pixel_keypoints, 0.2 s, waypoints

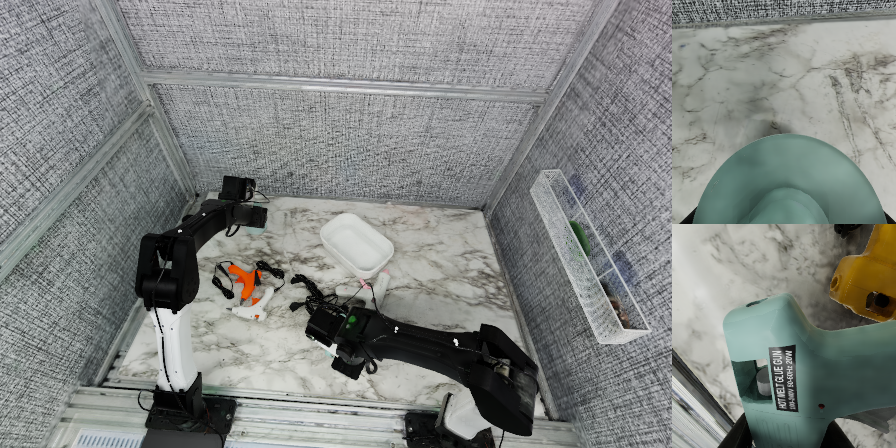R 42 335 767, 3 54 84, 44 -76 48, 36. L -275 -24 1028, 8 4 100, 99 12 -9, 73. Camera 879, 2 -65 -76

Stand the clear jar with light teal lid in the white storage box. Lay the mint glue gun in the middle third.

R521676450519700466521688445 L414473465436478469421473468
